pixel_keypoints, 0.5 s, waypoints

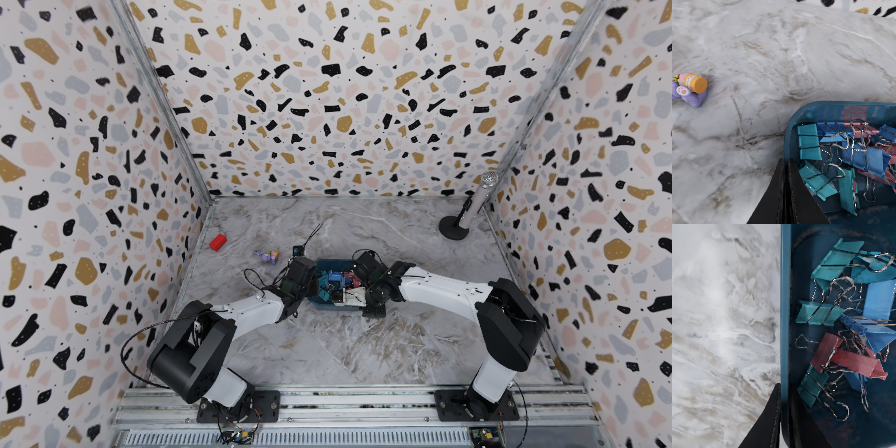R 83 247 881, -24 50 83, 1 -85 52, 5. L -90 171 928, 13 -8 99, 99 -9 -13, 6. Camera 891, 2 -64 -77

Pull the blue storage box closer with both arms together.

R540606497526635490524613502 L460603495476585495461586496
